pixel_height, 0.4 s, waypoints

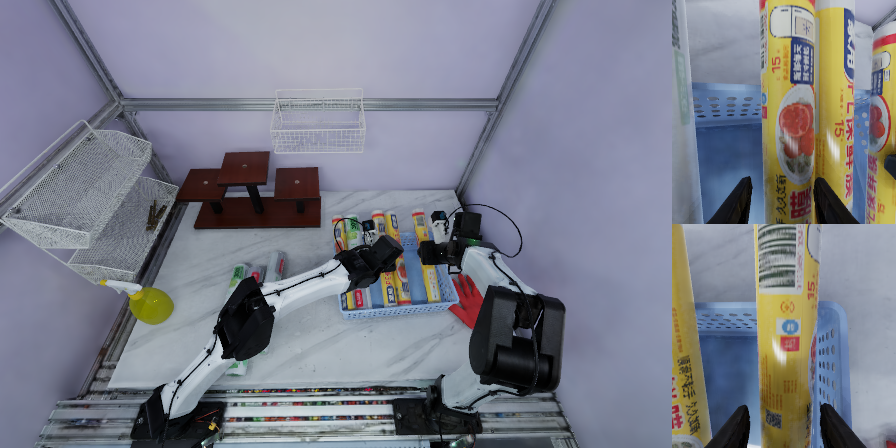R 283 695 458, -15 81 57, 99 9 13, 47. L 136 697 447, 32 66 68, 93 -37 -7, 47. Camera 793, 0 78 63, 100 0 0

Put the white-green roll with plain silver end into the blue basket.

R415248162493501502499 L356254163492503505499
